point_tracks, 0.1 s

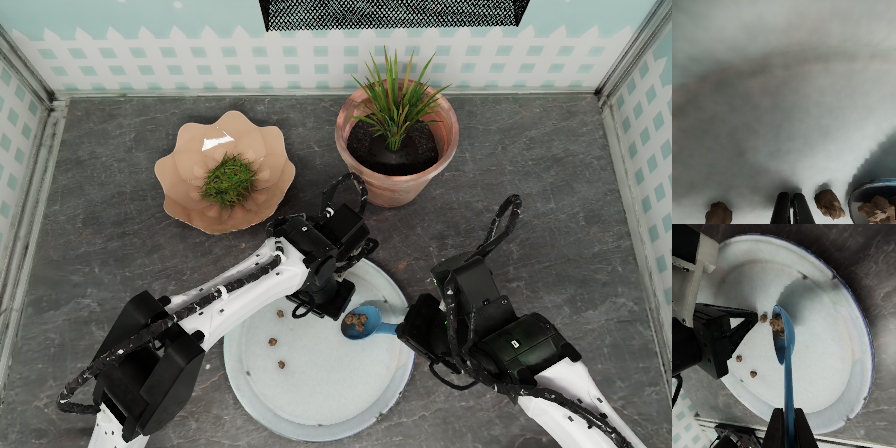R 102 156 777, -45 13 88, 75 60 29, 4. L -17 141 917, 12 47 87, 86 39 -33, 0. Camera 916, -1 -40 -91
0: (460.0, 335.3, 0.671)
1: (400.1, 326.7, 0.773)
2: (412.0, 335.8, 0.780)
10: (315.0, 279.7, 0.813)
11: (330.9, 309.1, 0.914)
12: (320.9, 303.9, 0.921)

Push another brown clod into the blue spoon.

0: (459.9, 335.5, 0.671)
1: (401.1, 327.8, 0.774)
2: (410.9, 335.2, 0.780)
10: (314.8, 279.6, 0.813)
11: (330.8, 308.9, 0.914)
12: (320.8, 303.7, 0.921)
